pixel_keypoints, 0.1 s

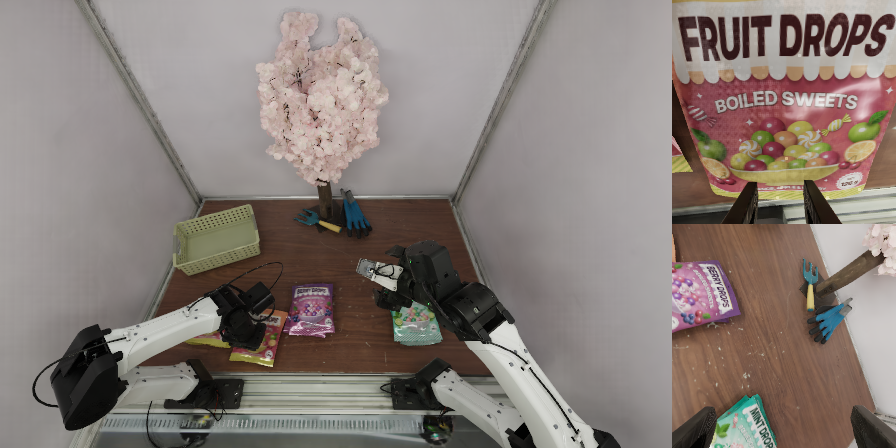R 115 118 657, -39 -6 92, 34 -94 9, 92. L -246 348 793, -1 68 74, 98 14 -12, 31. Camera 871, -2 -65 -76

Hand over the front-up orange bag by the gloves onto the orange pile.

R580592500540608499555538501 L409653512426677514413674514
